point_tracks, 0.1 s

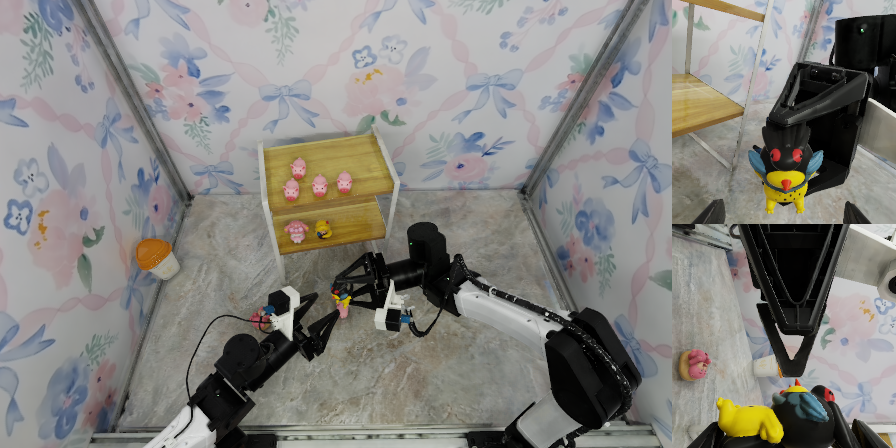R 20 134 733, -97 25 2, -20 -73 -65, 68. L -26 164 705, 71 -57 42, 68 39 -63, 65. Camera 907, -2 -61 -79
0: (402.8, 274.7, 0.731)
1: (349.7, 301.6, 0.761)
2: (342.0, 275.5, 0.704)
10: (275.6, 350.3, 0.655)
11: (337.6, 318.6, 0.678)
12: (309.6, 295.8, 0.731)

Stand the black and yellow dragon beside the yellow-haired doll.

0: (402.5, 275.0, 0.733)
1: (349.5, 301.2, 0.763)
2: (342.0, 276.5, 0.709)
10: (283.8, 341.5, 0.656)
11: (344.9, 309.1, 0.680)
12: (315.7, 287.4, 0.733)
